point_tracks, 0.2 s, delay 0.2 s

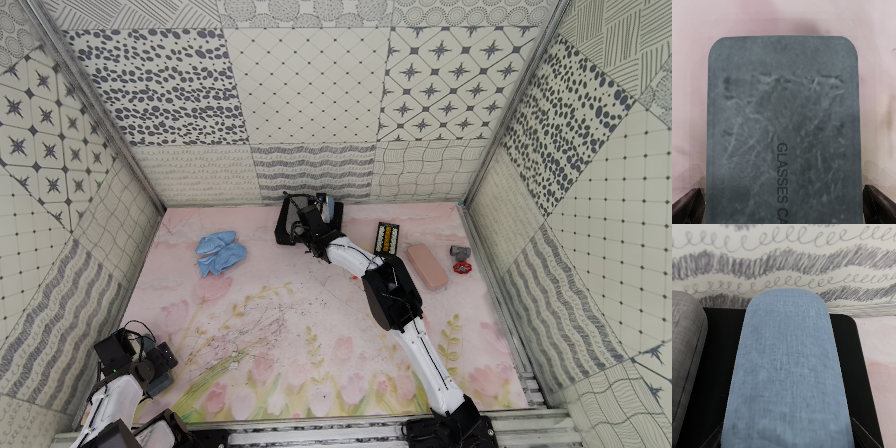R -42 -11 1068, 4 -33 94, 100 3 -4, 61. L -483 371 828, -32 27 91, 77 -49 41, 90. Camera 898, 1 -63 -77
0: (320.2, 233.8, 0.955)
1: (311.3, 220.4, 1.069)
2: (335.6, 221.1, 1.066)
10: (137.9, 374.8, 0.719)
11: (170.3, 353.2, 0.851)
12: (127.2, 382.0, 0.805)

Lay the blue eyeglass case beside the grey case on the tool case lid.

0: (320.0, 233.4, 0.954)
1: (317.3, 220.1, 1.068)
2: (329.2, 220.4, 1.067)
10: (137.9, 374.8, 0.719)
11: (170.3, 353.1, 0.851)
12: (127.0, 382.0, 0.805)
